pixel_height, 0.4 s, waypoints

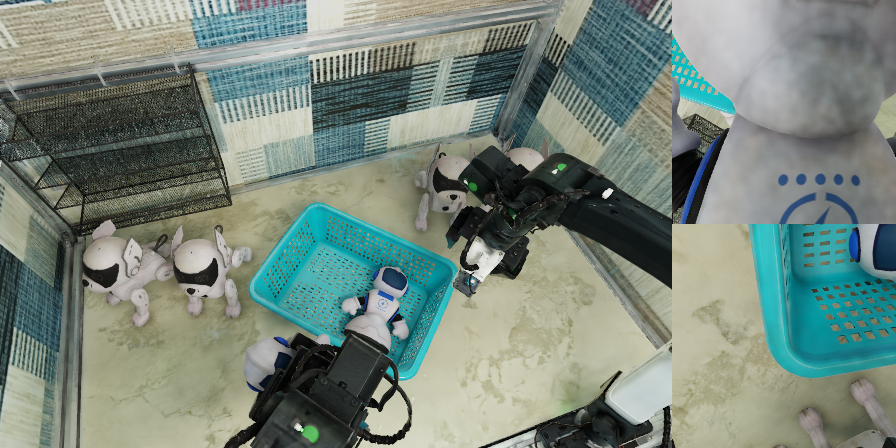R 253 648 379, -11 99 13, -81 -17 56, 85. L -77 615 172, -40 72 57, -51 35 -79, 74. Camera 823, 0 82 57, 100 -1 0

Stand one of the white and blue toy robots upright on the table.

R473257174500500500501 L281380170513528547460
